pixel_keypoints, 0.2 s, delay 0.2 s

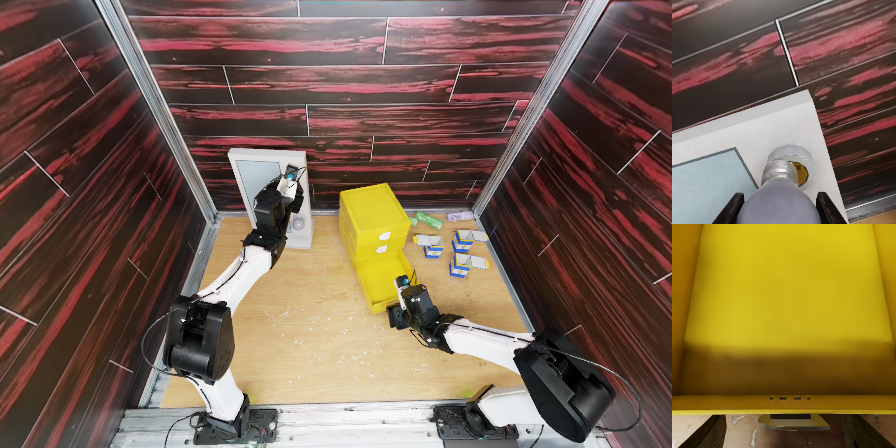R 202 267 879, -18 3 98, 96 -19 19, 68. L -138 -128 798, 8 -77 63, 94 27 22, 41. Camera 882, 1 -66 -75

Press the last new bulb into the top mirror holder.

R580641500551629501574620499 L447483525463443524447436527
